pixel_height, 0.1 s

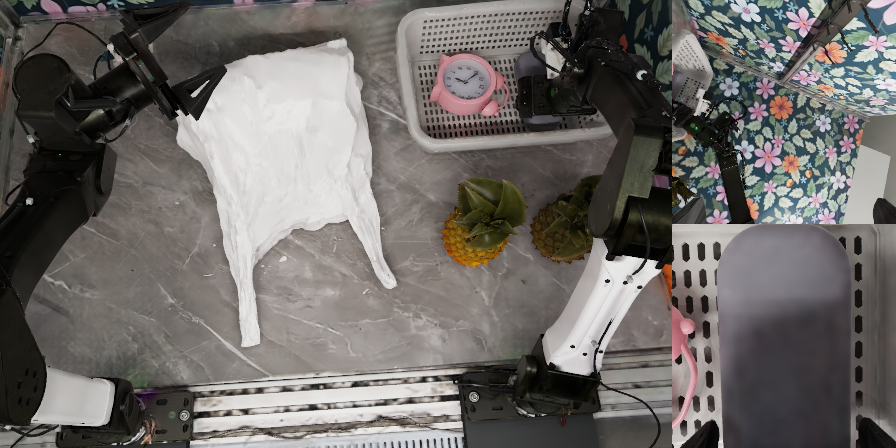R 360 857 510, -2 93 38, 100 0 6, 79. L -176 576 430, 78 -2 63, -27 -91 31, 95. Camera 894, -1 95 31, 100 1 0

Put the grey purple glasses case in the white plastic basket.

R549095067500499500501 L199042318500500500501
